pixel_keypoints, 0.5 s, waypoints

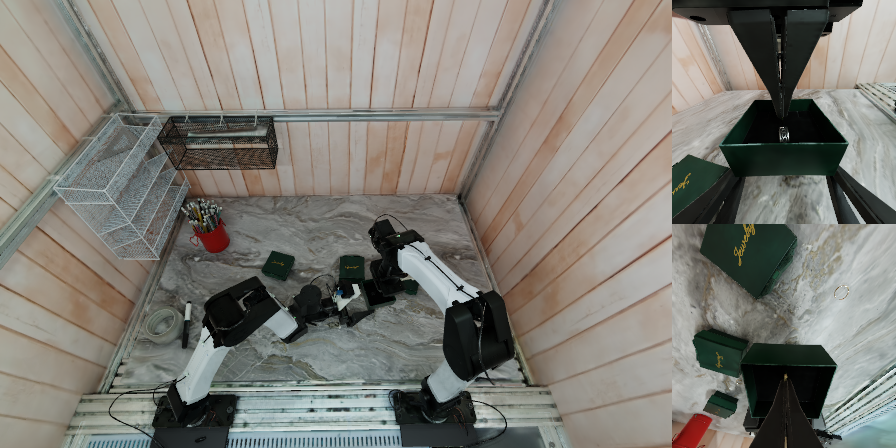R 133 186 873, -7 58 81, 29 79 -54, 1. L 88 223 903, 96 -15 24, 26 80 -53, 79. Camera 913, -1 -63 -78

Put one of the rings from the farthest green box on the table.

R556567488545592487547598493 L491625502534633504525591499
